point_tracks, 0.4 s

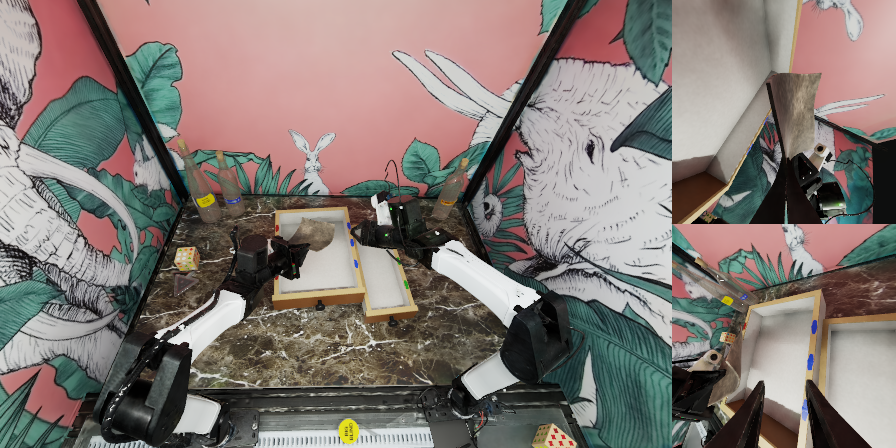R 67 25 826, -62 -5 79, 77 16 62, 41. L -84 62 809, 63 -35 69, -6 -91 -41, 0. Camera 869, 5 -64 -77
0: (392.4, 236.5, 0.732)
1: (351.7, 231.2, 0.808)
2: (367.3, 234.3, 0.845)
10: (271.3, 266.3, 0.726)
11: (305.1, 243.4, 0.805)
12: (305.9, 249.8, 0.813)

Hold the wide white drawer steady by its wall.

0: (376.6, 236.6, 0.740)
1: (347.5, 238.6, 0.843)
2: (369.2, 239.1, 0.864)
10: (247.1, 278.9, 0.703)
11: (287.4, 256.2, 0.775)
12: (287.6, 262.2, 0.785)
